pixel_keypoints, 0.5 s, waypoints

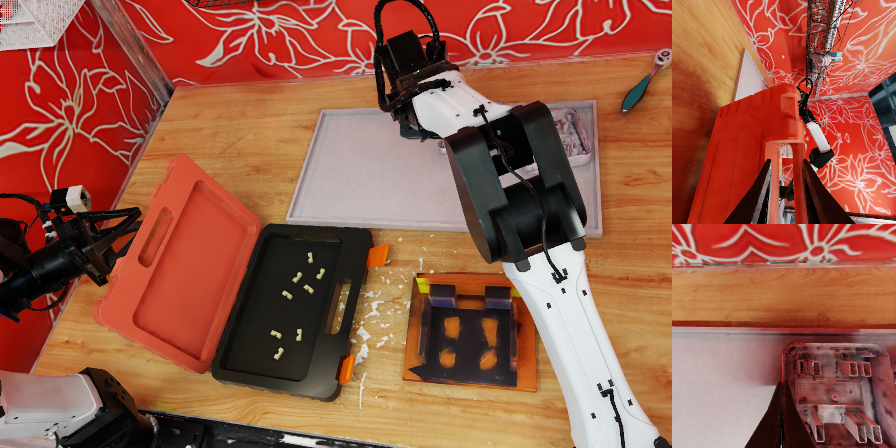R 178 -172 907, 33 -4 94, 94 4 -33, 2. L -278 -2 741, 83 -49 25, -7 -54 -84, 32. Camera 705, -26 -56 -79

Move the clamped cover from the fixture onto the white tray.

R593341512594358513615357508 L219564499295485502308512496
